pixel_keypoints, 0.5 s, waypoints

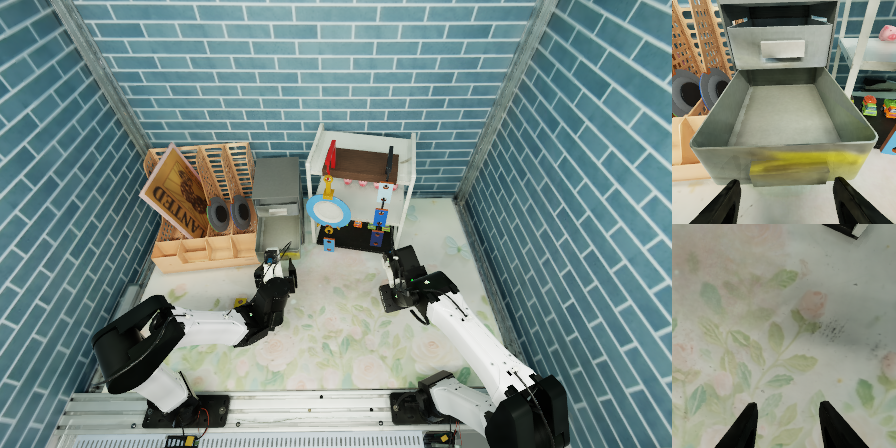R 152 195 822, -11 27 96, 97 -20 17, 45. L -168 113 881, -7 -62 78, 100 -4 5, 66. Camera 894, 1 -64 -77

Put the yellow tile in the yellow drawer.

R570604500545611501566604499 L418612438441577468414577468
